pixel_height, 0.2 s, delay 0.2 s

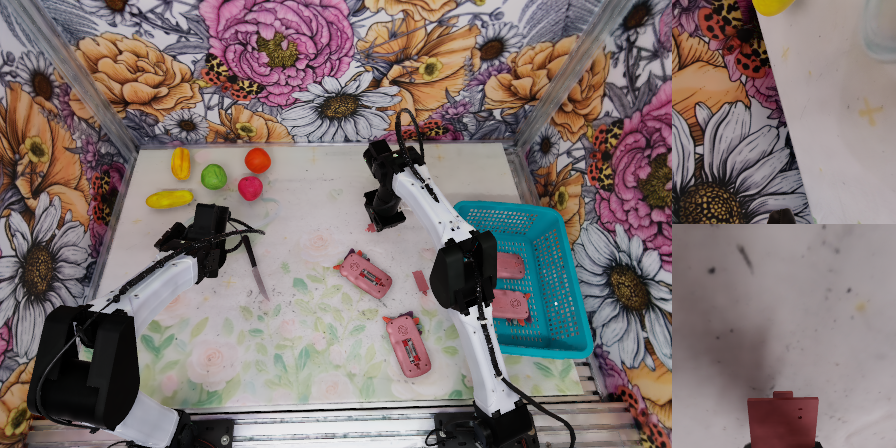R 114 801 434, -9 100 -3, 40 1 -92, 23. L -374 733 349, -77 50 40, 43 86 -26, 0. Camera 843, 1 88 48, 100 -1 0

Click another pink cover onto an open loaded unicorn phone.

R378231061502453498477 L167243110500500500500
